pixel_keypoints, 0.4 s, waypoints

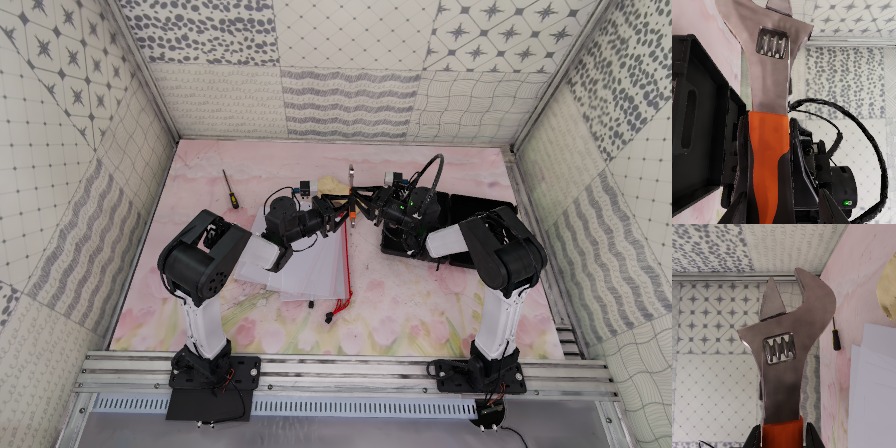R 50 -77 921, -86 -43 28, -1 56 83, 23. L 32 -48 892, 87 -39 29, 3 -54 -84, 41. Camera 889, 2 -54 -84

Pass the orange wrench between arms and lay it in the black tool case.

R590479472547455512548462490 L437495486483462516476486517
